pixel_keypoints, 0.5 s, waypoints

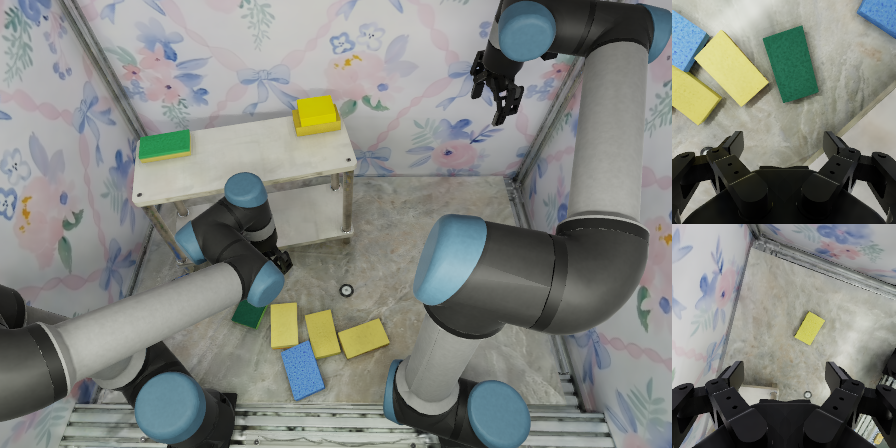R 321 -246 872, 3 56 83, 29 78 -55, 85. L -167 96 1021, 3 57 82, -81 -47 35, 85. Camera 1034, -2 -57 -82

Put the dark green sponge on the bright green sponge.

R667253500637305502663354498 L412560571403585555439601573
